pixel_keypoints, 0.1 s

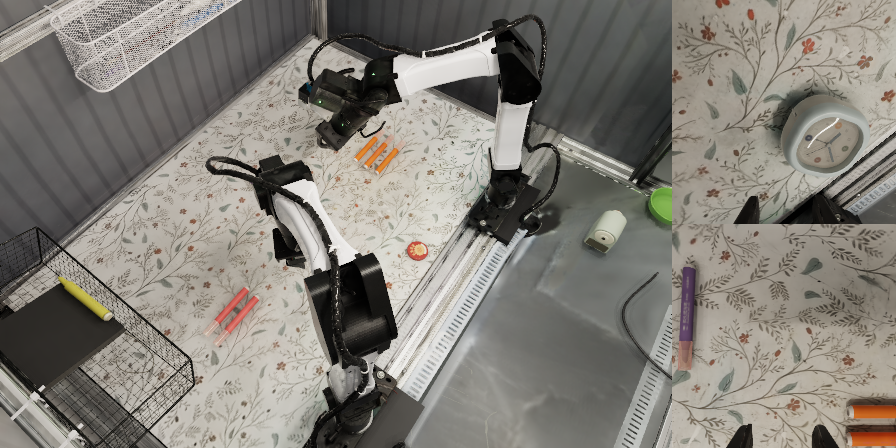R -21 -194 1138, -41 21 89, 58 -69 43, 31. L -48 71 960, 15 53 84, 98 -22 -4, 30. Camera 998, 0 -55 -84

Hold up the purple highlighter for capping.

done
